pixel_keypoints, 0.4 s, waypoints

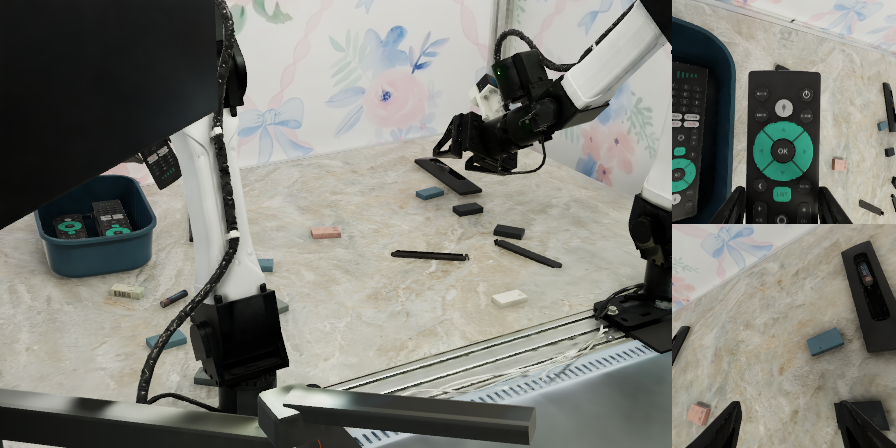R 191 -106 1587, -57 25 78, 82 28 51, 64. L -264 -112 1425, 21 37 91, 81 -58 5, 44. Camera 639, 1 -92 -40

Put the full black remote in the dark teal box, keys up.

R669381559612421568658414560 L245330522267406517232415508
